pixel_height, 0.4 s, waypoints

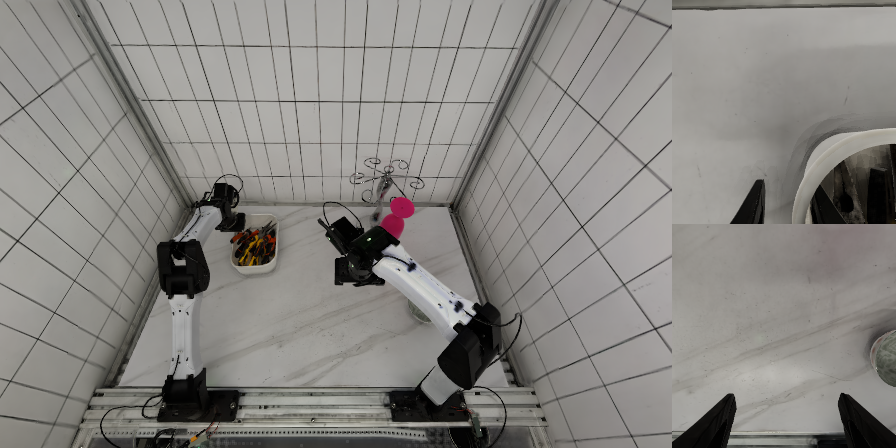R 62 690 392, 1 96 29, 100 -1 -1, 78. L -386 848 701, -7 90 43, 100 6 4, 30. Camera 899, 0 76 65, 100 0 0

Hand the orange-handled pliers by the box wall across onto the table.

R358277208500500500499 L239226053501505493501
